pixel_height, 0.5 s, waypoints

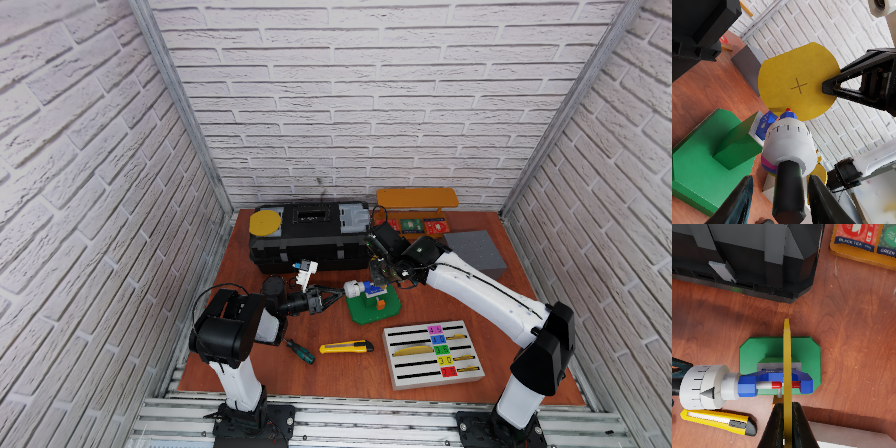R 118 686 419, -10 88 46, 96 -3 27, 4. L -11 758 391, 96 5 27, 20 -79 -57, 39. Camera 894, -1 76 65, 100 2 0

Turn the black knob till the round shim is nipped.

R383271208500500500496 L337294137500501500501
